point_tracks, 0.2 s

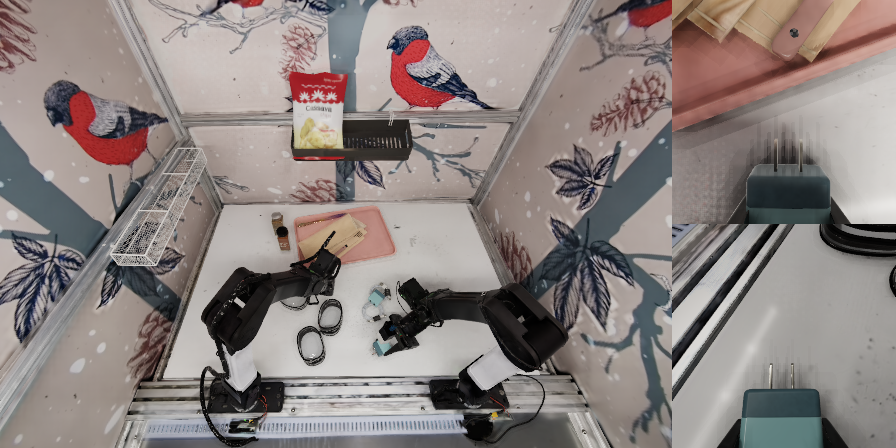R 145 368 823, -68 68 28, -43 -68 60, 39. L -50 214 963, 7 24 97, 99 12 -10, 39. Camera 887, -1 -65 -76
0: (414.1, 323.0, 0.789)
1: (389.1, 355.1, 0.805)
2: (378.8, 336.8, 0.840)
10: (317.2, 283.5, 0.847)
11: (330.0, 285.6, 0.960)
12: (313.7, 283.2, 0.966)

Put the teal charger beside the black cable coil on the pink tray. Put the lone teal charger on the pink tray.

0: (417.3, 316.4, 0.759)
1: (390.9, 349.2, 0.776)
2: (381.0, 331.9, 0.809)
10: (317.2, 283.6, 0.847)
11: (329.2, 285.5, 0.960)
12: (314.4, 283.3, 0.966)
